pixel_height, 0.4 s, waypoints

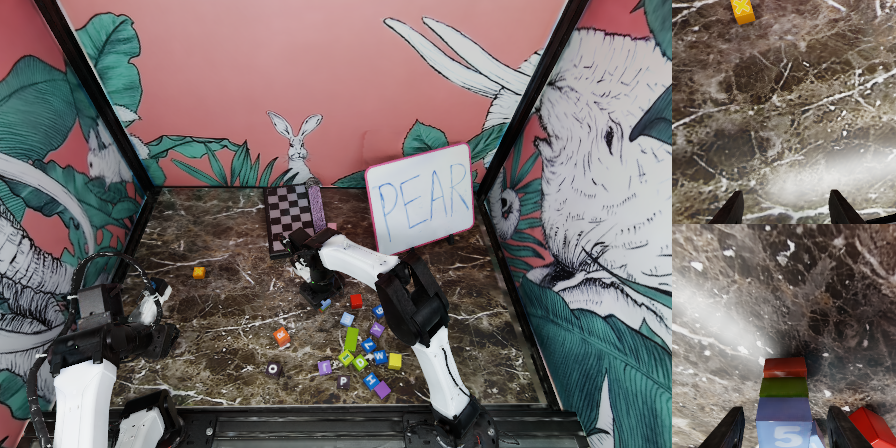R -15 864 438, 0 100 -1, 73 0 68, 53. L -359 761 304, 9 88 47, 98 1 -20, 54. Camera 910, 2 78 63, 100 -2 0

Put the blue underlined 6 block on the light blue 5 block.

R332291098500503500501 L163333148500500500501
